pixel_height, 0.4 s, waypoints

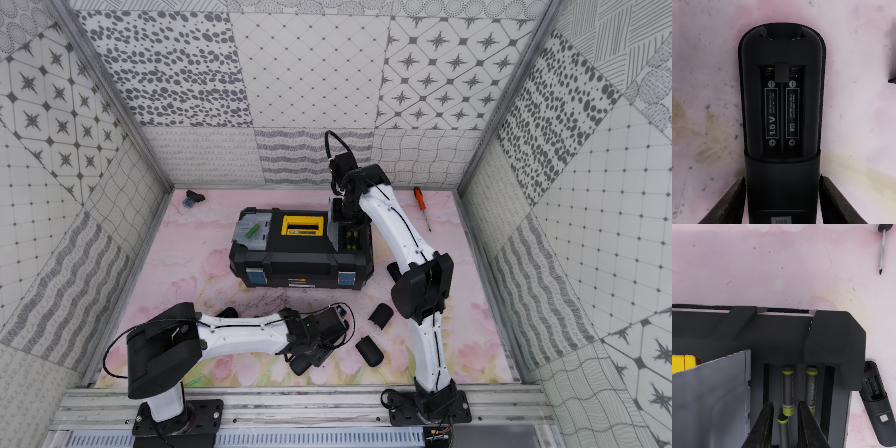R 53 690 530, -4 95 30, 100 3 4, 16. L -28 876 243, 18 96 20, 70 1 -71, 49. Camera 896, 2 80 60, 100 -2 0

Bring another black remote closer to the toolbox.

R350225187500500500499 L322341021502497496513
